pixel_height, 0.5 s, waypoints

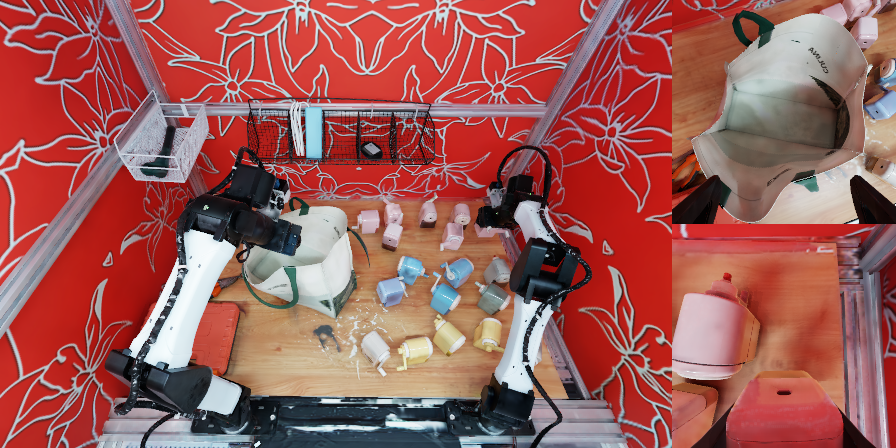R 522 790 701, 1 85 52, 100 -1 -1, 55. L -129 558 444, 19 85 50, 94 -2 -33, 91. Camera 880, 0 76 65, 100 0 0

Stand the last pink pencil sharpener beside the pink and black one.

R484228065494500502460 L277244307491501504501
